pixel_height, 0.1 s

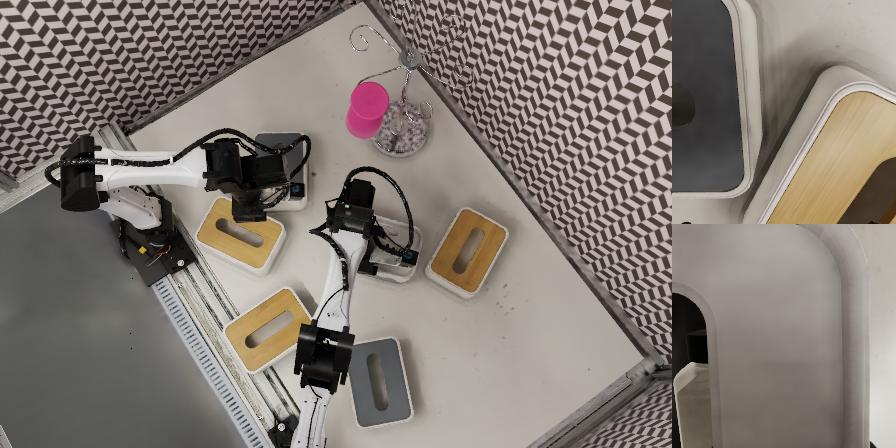R 76 1291 272, 30 95 -12, -27 -3 -96, 50. L -171 1258 390, 12 99 2, 1 1 -100, 68. Camera 1380, 0 96 26, 100 0 0

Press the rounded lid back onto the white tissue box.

R373260081502500498497 L259204123500500500501
